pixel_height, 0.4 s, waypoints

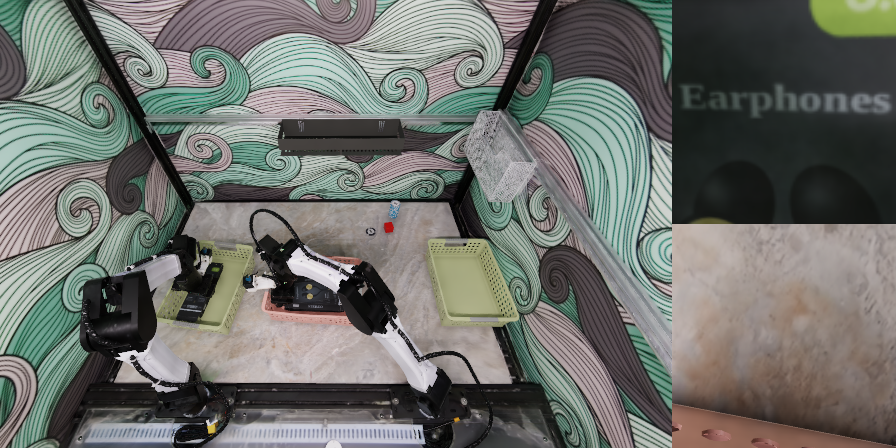R -188 840 424, -30 96 -2, -12 -2 99, 68. L -457 858 451, -16 97 18, 98 18 -12, 81. Camera 883, 0 76 65, 100 1 0

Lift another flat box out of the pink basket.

R278290072499499500483 L196282074500500500499
